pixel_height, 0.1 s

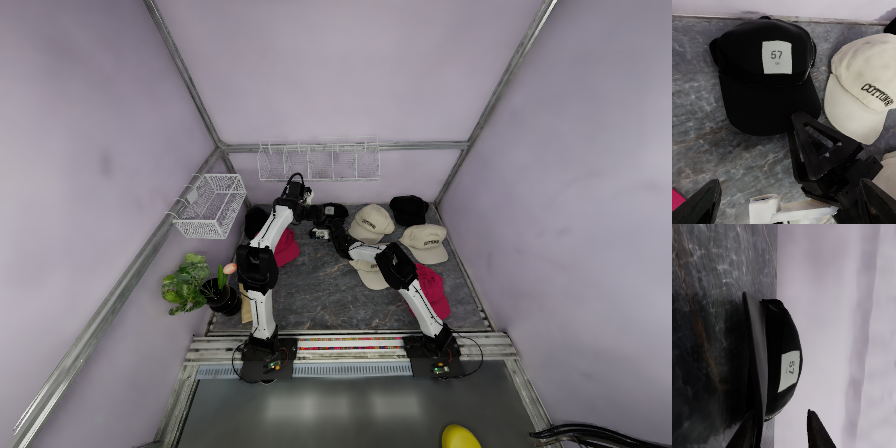R -38 786 647, -31 28 91, -3 -96 29, 35. L -98 685 609, 38 78 49, 92 -32 -21, 87. Camera 872, 0 77 63, 100 0 0

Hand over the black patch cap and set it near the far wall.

R330226055486502494501 L307217182502499510501
